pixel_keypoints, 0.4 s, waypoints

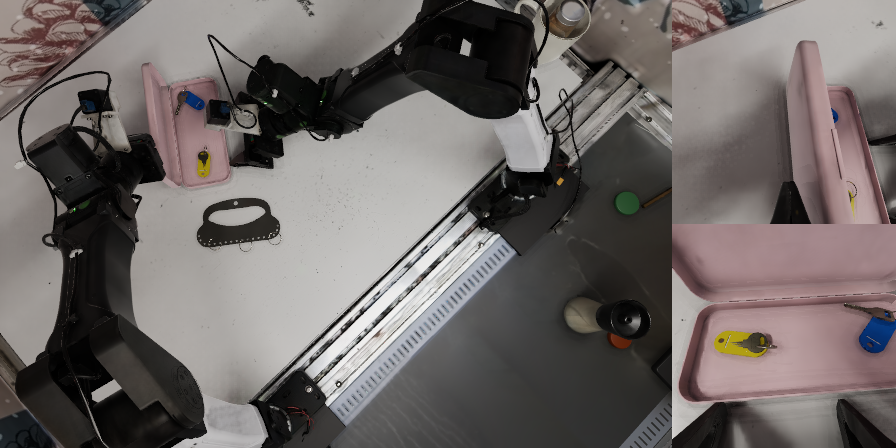R -186 -153 790, -80 19 57, -12 -98 16, 82. L -320 -139 715, -2 -61 79, 99 -13 -8, 0. Camera 770, 0 -16 -99

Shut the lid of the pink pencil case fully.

R451339486405415487400331489 L317427499340371501327374498
